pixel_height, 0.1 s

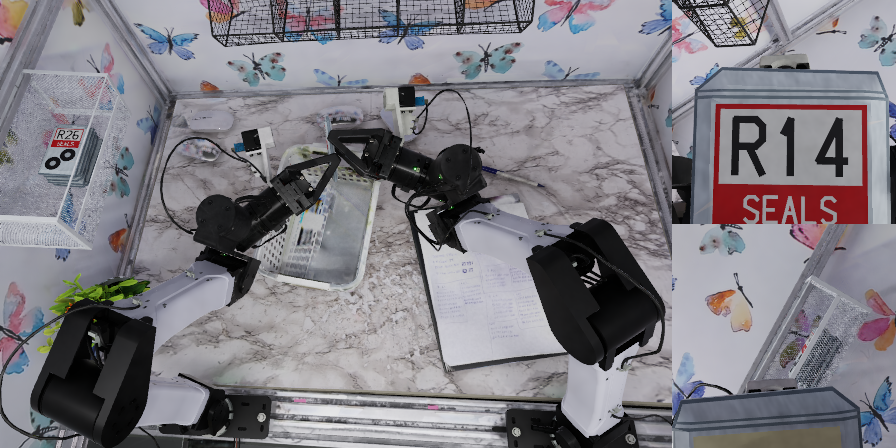R -58 555 396, -91 -28 31, -10 87 48, 75. L -70 567 365, 82 -18 55, 15 -85 -51, 57. Camera 854, -10 90 42, 99 11 0

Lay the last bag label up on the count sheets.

R381151270512490473461 L343184259506510531489
